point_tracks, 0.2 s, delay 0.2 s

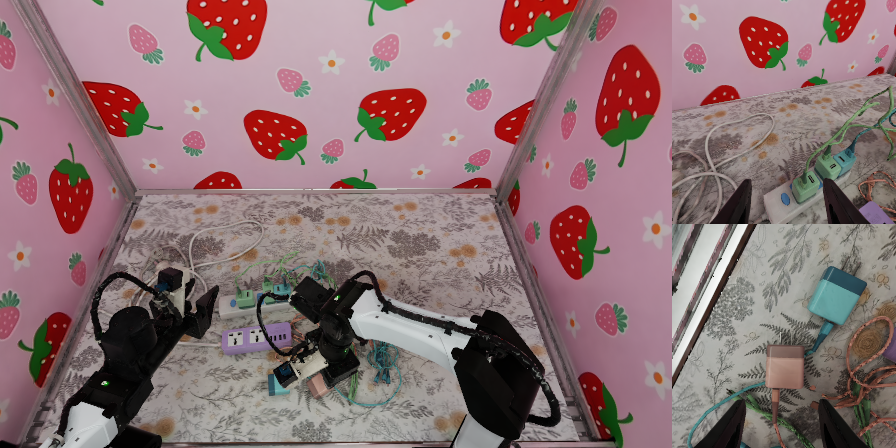R -25 299 791, -22 74 64, -53 -64 56, 55. L -270 130 789, 31 -57 76, 95 25 -20, 53. Camera 887, 0 -65 -76
0: (336.5, 339.4, 0.714)
1: (333.4, 388.0, 0.770)
2: (314.4, 356.3, 0.812)
10: (163.5, 335.1, 0.697)
11: (218.0, 293.7, 0.782)
12: (186.3, 283.4, 0.796)

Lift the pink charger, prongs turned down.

0: (332.5, 341.7, 0.721)
1: (330.1, 389.7, 0.777)
2: (310.9, 358.0, 0.819)
10: (163.5, 335.1, 0.698)
11: (218.3, 293.9, 0.782)
12: (186.2, 283.5, 0.797)
